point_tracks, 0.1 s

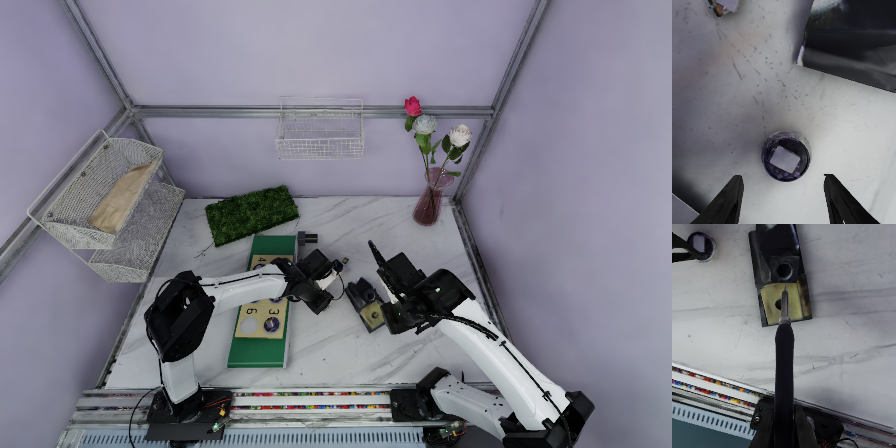R 149 227 721, -6 44 90, 94 -27 20, 12. L -50 223 907, 25 42 87, 67 58 -47, 57. Camera 897, 0 -63 -77
0: (412.4, 309.0, 0.613)
1: (391.7, 320.4, 0.718)
2: (403.9, 316.0, 0.724)
10: (306.4, 288.5, 0.802)
11: (327.9, 306.5, 0.889)
12: (311.6, 288.9, 0.925)

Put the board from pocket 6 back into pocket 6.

0: (414.8, 310.5, 0.611)
1: (395.8, 319.4, 0.718)
2: (403.3, 316.8, 0.722)
10: (308.4, 290.7, 0.814)
11: (329.1, 308.9, 0.901)
12: (312.9, 291.0, 0.937)
